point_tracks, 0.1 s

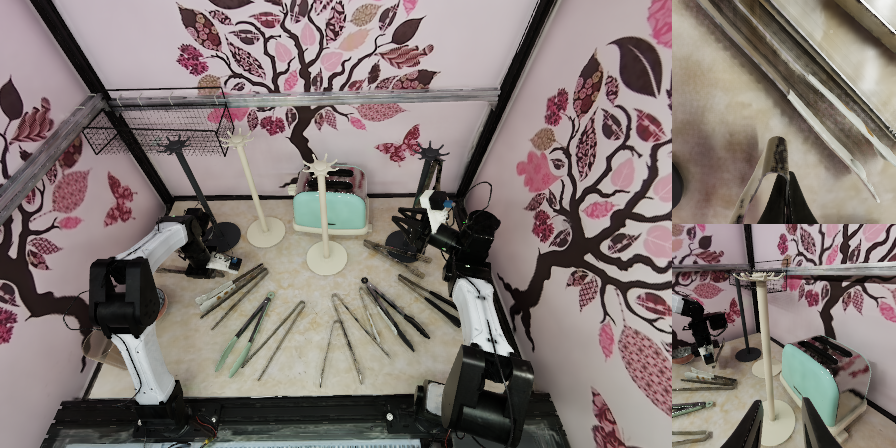R 153 -19 733, -80 -45 39, 60 -62 51, 30. L -388 160 953, 3 63 77, -7 77 -63, 3. Camera 883, -2 -64 -77
0: (447.0, 239.6, 0.686)
1: (394.7, 222.3, 0.720)
2: (404.9, 209.9, 0.745)
10: (197.1, 253.8, 0.861)
11: (210.6, 278.5, 0.946)
12: (212.9, 272.1, 0.961)

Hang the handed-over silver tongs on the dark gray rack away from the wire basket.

0: (433.2, 243.1, 0.680)
1: (379.3, 230.4, 0.704)
2: (387.8, 216.5, 0.733)
10: (197.1, 248.1, 0.826)
11: (215.7, 269.5, 0.921)
12: (217.0, 263.4, 0.932)
